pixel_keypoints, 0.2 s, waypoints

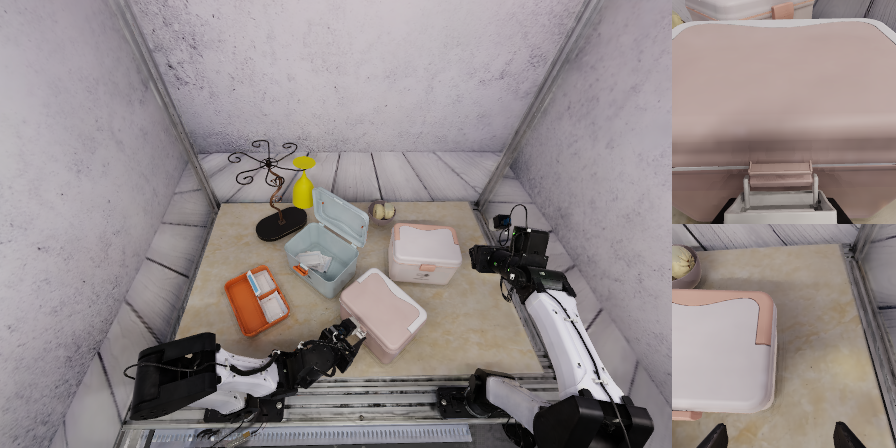R 415 80 797, 3 -15 99, 100 4 -3, 61. L 54 301 776, 71 -27 66, 66 58 -48, 43. Camera 900, 1 -65 -76

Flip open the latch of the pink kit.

R670561500631541500663543499 L489702497529672490515650487
